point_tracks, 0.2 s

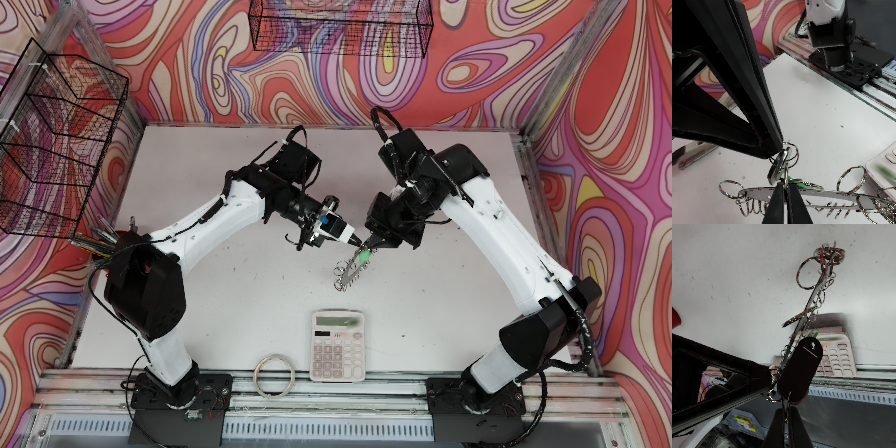R 70 33 772, -44 49 76, 84 52 15, 2. L 36 33 799, 84 50 22, -51 86 -5, 1. Camera 932, 1 -50 -87
0: (410.3, 208.9, 0.681)
1: (368.7, 238.8, 0.770)
2: (378.3, 244.8, 0.774)
10: (301.9, 209.2, 0.773)
11: (351.9, 245.7, 0.798)
12: (357.5, 236.1, 0.800)

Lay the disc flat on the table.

0: (409.3, 211.7, 0.690)
1: (368.1, 245.7, 0.773)
2: (376.9, 251.3, 0.775)
10: (304.1, 211.8, 0.771)
11: (354.2, 250.2, 0.788)
12: (359.8, 241.4, 0.788)
